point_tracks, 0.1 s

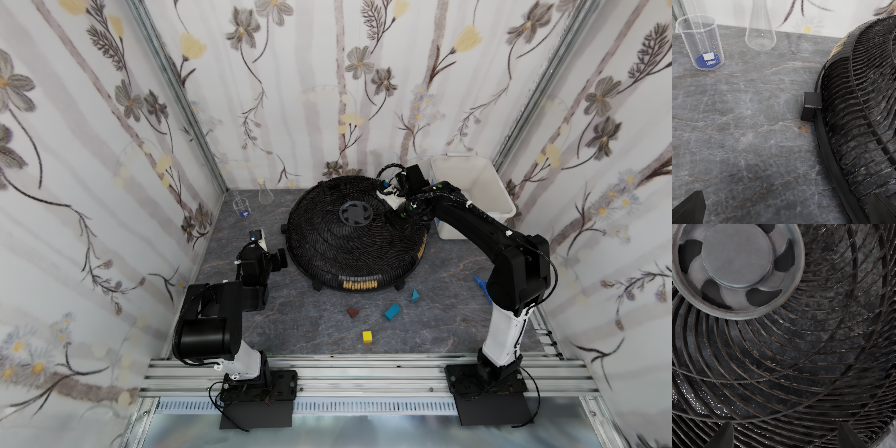R 186 -16 891, -22 22 95, 78 -54 31, 58. L -232 88 932, -4 -44 90, 99 -12 -2, 94. Camera 870, -2 -62 -78
0: (410.9, 209.3, 0.777)
1: (384.4, 225.7, 0.879)
2: (401.6, 212.9, 0.903)
10: (260.6, 270.8, 0.825)
11: (284.6, 247.8, 0.932)
12: (251.3, 251.7, 0.933)

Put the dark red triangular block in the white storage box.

0: (395.4, 229.0, 0.747)
1: (372.9, 252.6, 0.837)
2: (386.0, 234.8, 0.872)
10: (260.6, 270.8, 0.825)
11: (284.5, 247.8, 0.932)
12: (251.3, 251.7, 0.933)
